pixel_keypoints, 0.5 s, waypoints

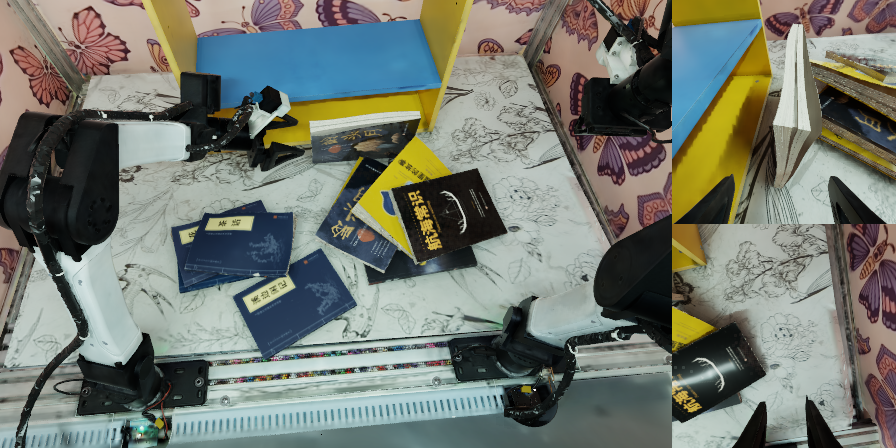R 382 -144 611, 3 14 99, 100 7 -4, 28. L -80 -166 781, 90 -5 44, 23 90 -37, 69. Camera 710, 0 -49 -87

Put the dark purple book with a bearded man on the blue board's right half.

R811302499735355499770359499 L397365506463401501458346496
